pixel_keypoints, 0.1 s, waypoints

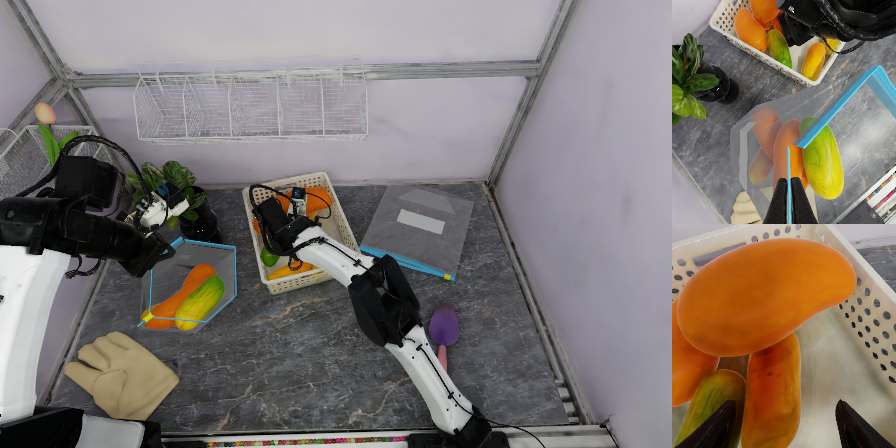R -95 16 1012, 8 -13 99, 99 12 -7, 75. L -304 50 682, 27 22 94, 76 54 -35, 1. Camera 875, -1 -63 -77

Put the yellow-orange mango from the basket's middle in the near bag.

R457515507446503507484510506 L277522501334545501329537499
